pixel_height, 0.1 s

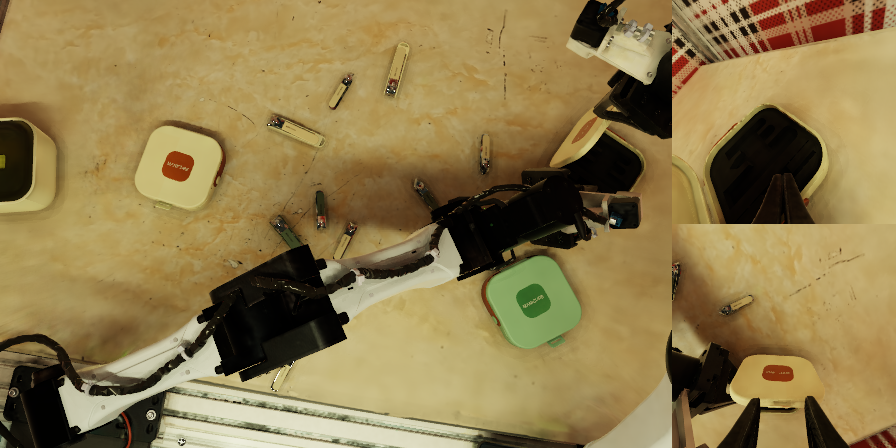R 319 598 257, -21 96 19, 53 -5 84, 32. L 345 734 178, 83 42 36, 19 39 -90, 0. Camera 767, 0 98 18, 100 0 0

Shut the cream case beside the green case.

R597104149494500501501 L599186067502500495500
